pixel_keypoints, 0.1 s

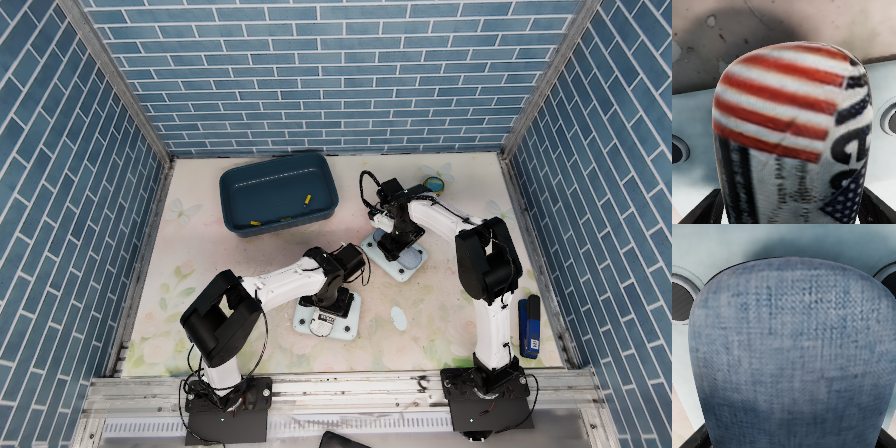R 180 73 1060, 2 53 85, 74 -58 34, 74. L -24 219 971, 2 51 86, 95 25 -17, 76. Camera 980, -1 -51 -86

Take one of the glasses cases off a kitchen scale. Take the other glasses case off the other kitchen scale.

R567504496551549499572522496 L489598501507630501476616500
